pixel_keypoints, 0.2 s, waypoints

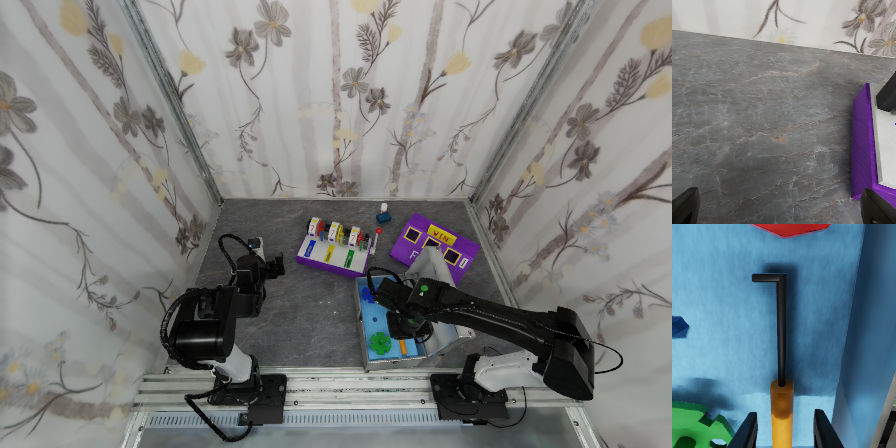R 187 304 770, 1 60 80, 100 -8 5, 35. L -239 114 949, 5 -45 89, 99 -7 -8, 96. Camera 901, 1 -63 -77

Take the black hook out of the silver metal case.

R574641507556661507572659508 L421581500449547499415550500
